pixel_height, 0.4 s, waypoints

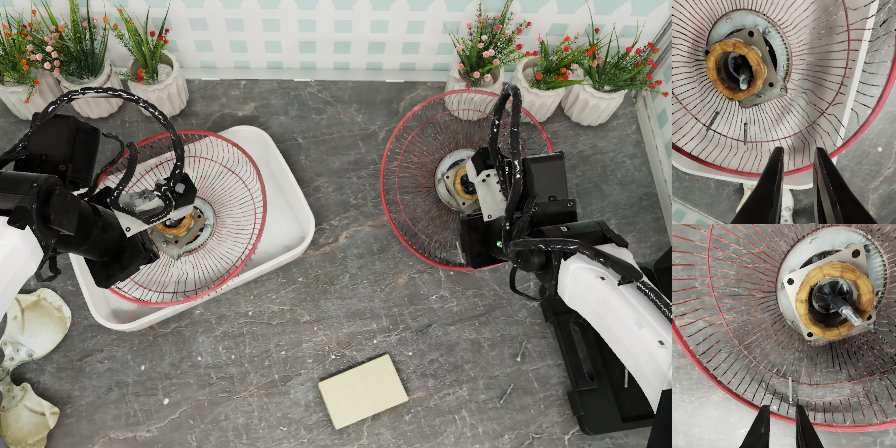R 209 777 362, -23 85 47, 96 11 27, 18. L -224 711 302, 26 94 21, 51 5 -86, 18. Camera 867, 2 90 43, 100 -2 0

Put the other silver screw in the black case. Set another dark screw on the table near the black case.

R472230092501500500499 L108230142499510492501
